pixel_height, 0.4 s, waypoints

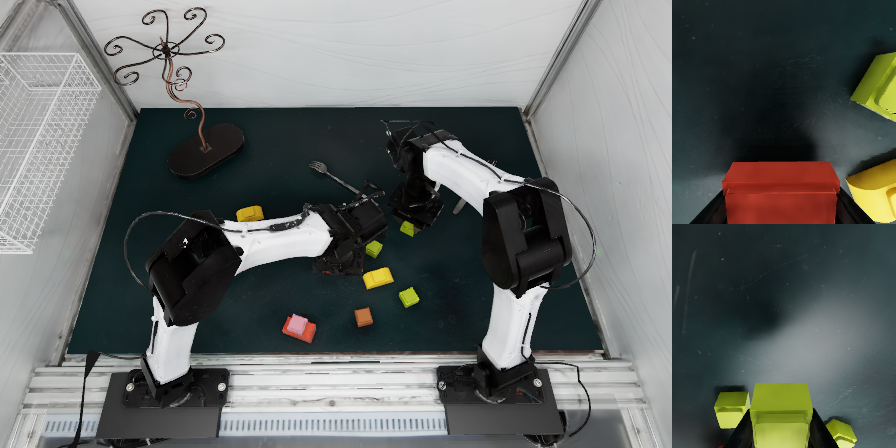R 158 782 447, 1 100 -4, 83 -3 -56, 31. L 1 827 366, 4 98 19, 99 -2 -13, 63. Camera 861, -1 87 50, 100 1 0

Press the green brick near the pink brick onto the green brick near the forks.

R410222087503501501469 L340267022501499503460
